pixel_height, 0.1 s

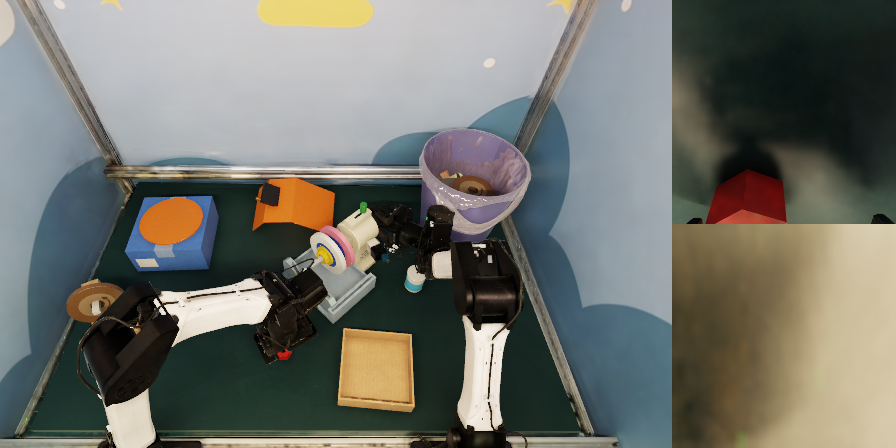R 119 772 675, -77 13 62, -9 -99 9, 51. L -90 854 356, 5 100 4, 85 -6 52, 76. Camera 882, 1 76 64, 100 -2 0

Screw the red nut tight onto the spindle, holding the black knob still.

R376217110500500500459 L284351020495496505501
